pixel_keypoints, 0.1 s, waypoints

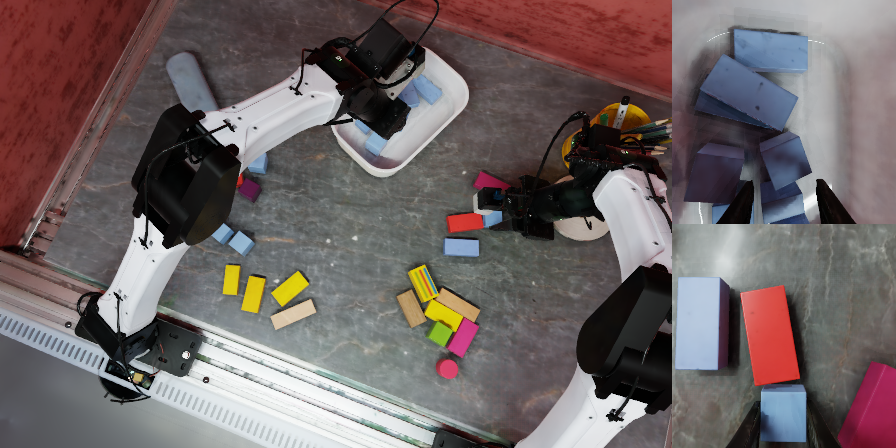R 289 -10 796, -48 19 86, 4 -97 24, 28. L 99 -192 805, 44 3 90, 69 64 -35, 41. Camera 786, 1 -22 -97

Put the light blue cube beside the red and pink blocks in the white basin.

R720469497660507499660476496 L529312495567353496542326496
